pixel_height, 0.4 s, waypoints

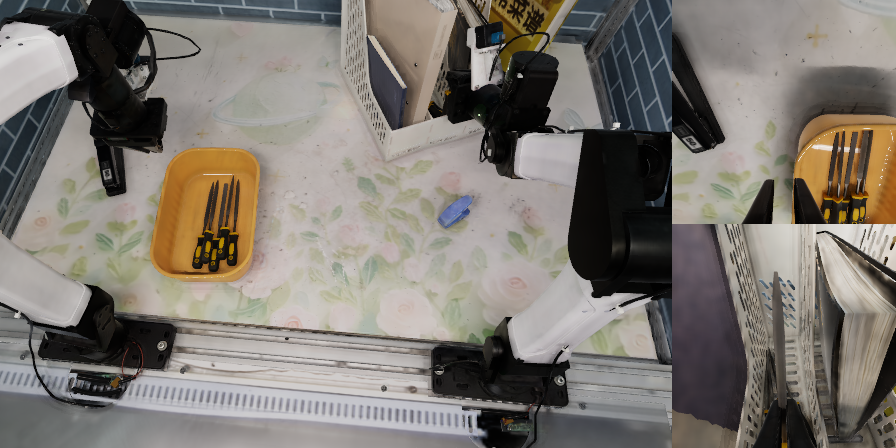R 208 567 556, -32 34 89, 95 5 32, 4. L -307 592 429, 0 99 12, 100 0 1, 17. Camera 710, 0 90 43, 100 0 0

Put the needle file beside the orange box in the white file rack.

R451078136512498500496 L151146118499500499499
